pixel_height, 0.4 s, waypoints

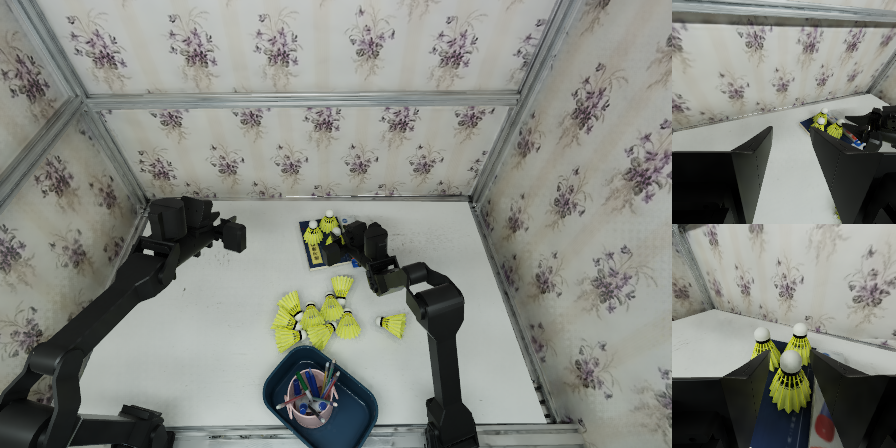R 16 798 640, -54 22 81, 84 6 55, 42. L -257 622 539, 30 40 86, 95 -4 -32, 41. Camera 889, 1 77 64, 100 -1 0

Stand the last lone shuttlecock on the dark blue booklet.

R342230120454508470499 L225218267500500500501
